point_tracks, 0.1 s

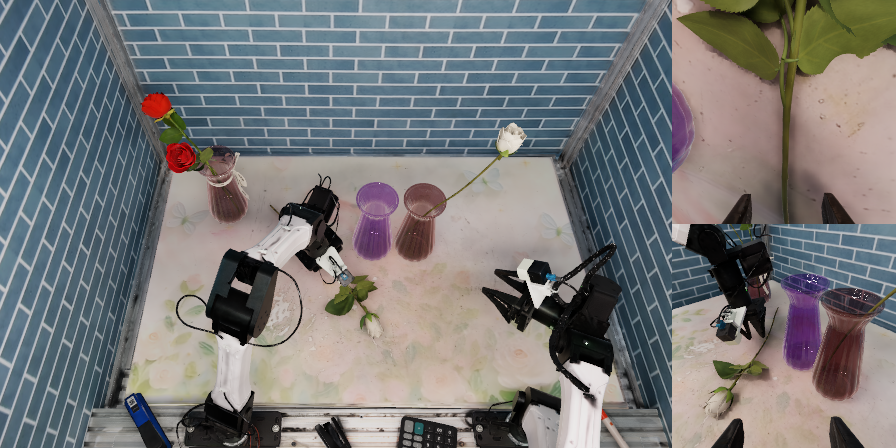R 315 117 1008, -77 -42 49, 63 -64 44, 46. L -25 86 1261, 21 39 90, -76 64 -10, 38. Camera 1158, 0 -54 -84
0: (554.3, 313.9, 0.950)
1: (486.9, 295.0, 0.994)
2: (503.4, 271.8, 1.023)
10: (314.0, 241.5, 1.153)
11: (316.9, 266.4, 1.258)
12: (334.9, 251.1, 1.264)

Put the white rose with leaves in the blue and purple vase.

0: (554.3, 313.9, 0.950)
1: (486.8, 295.1, 0.994)
2: (503.4, 271.8, 1.023)
10: (317.9, 246.5, 1.186)
11: (320.2, 270.4, 1.291)
12: (337.6, 255.0, 1.297)
